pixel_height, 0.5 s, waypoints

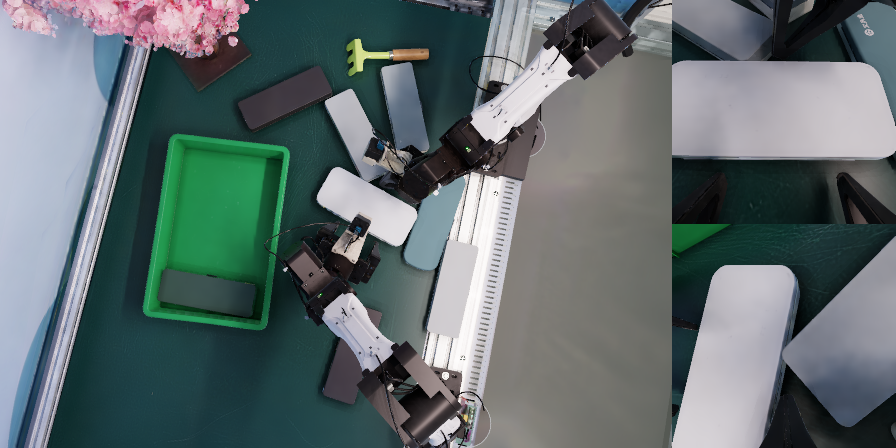R 99 1159 210, -60 80 -7, 29 30 91, 0. L 37 1165 100, 35 69 64, 88 -1 -48, 86. Camera 1191, 0 99 11, 100 0 0

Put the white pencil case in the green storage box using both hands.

R384186015501501500500 L357233014500500501499
